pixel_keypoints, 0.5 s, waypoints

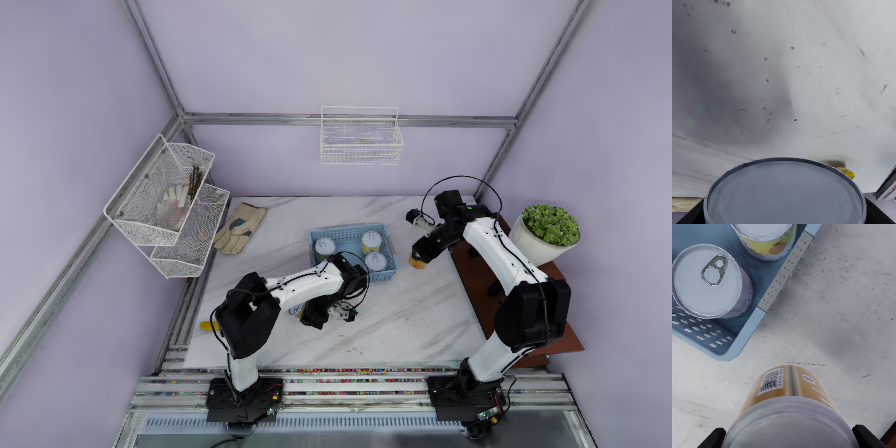R 272 82 867, -24 41 88, 74 -51 43, 66. L -80 258 827, -45 51 73, -21 73 -65, 74. Camera 892, 1 -63 -77

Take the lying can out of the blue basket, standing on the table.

R608518500578548503593529497 L497623552470654549478617535
